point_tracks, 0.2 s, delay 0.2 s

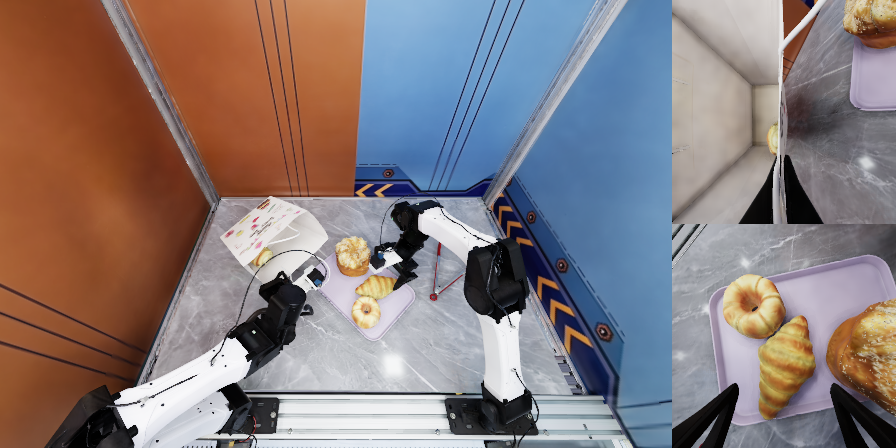R 154 157 807, -41 78 48, -53 -63 57, 93. L -146 140 709, -17 -50 85, 45 73 52, 2. Camera 793, 0 -64 -76
0: (407.2, 246.2, 0.750)
1: (398.3, 288.9, 0.775)
2: (374.8, 261.7, 0.839)
10: (281.9, 310.1, 0.607)
11: (284.3, 278.3, 0.715)
12: (279.8, 273.2, 0.703)

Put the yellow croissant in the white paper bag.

0: (399.6, 256.1, 0.774)
1: (391.0, 296.8, 0.802)
2: (368.6, 269.4, 0.864)
10: (281.9, 310.1, 0.607)
11: (284.1, 278.1, 0.714)
12: (280.0, 273.4, 0.704)
